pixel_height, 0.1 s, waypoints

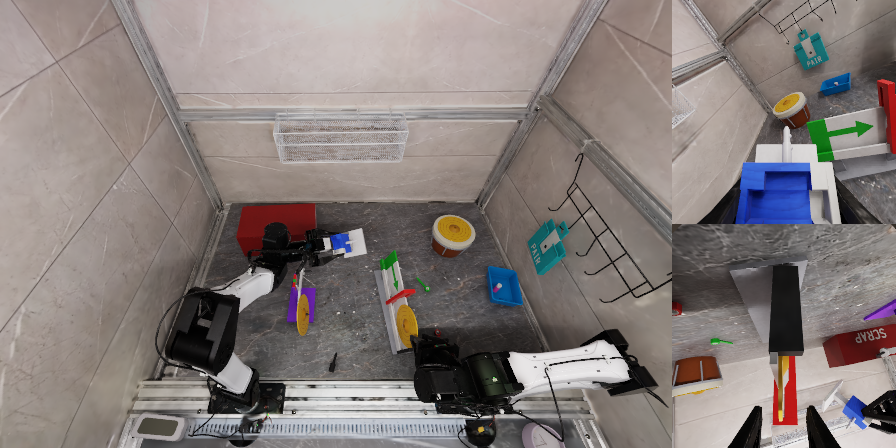R 219 761 232, -25 63 73, -97 -21 -15, 33. L 1 660 469, 97 8 25, 18 51 -84, 56. Camera 901, 0 77 64, 100 0 0

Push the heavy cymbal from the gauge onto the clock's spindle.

R415337127498501500501 L337245240499500500460
